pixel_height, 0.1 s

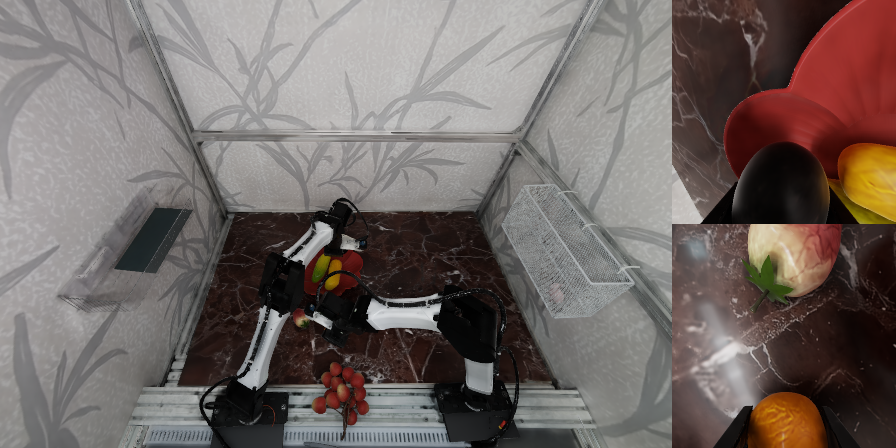R -19 874 329, -35 92 16, 40 -1 92, 44. L -4 841 634, 5 94 35, -10 35 -93, 50. Camera 907, 0 74 67, 100 0 0

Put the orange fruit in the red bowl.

R330331036501500501495 L336248066500500500495
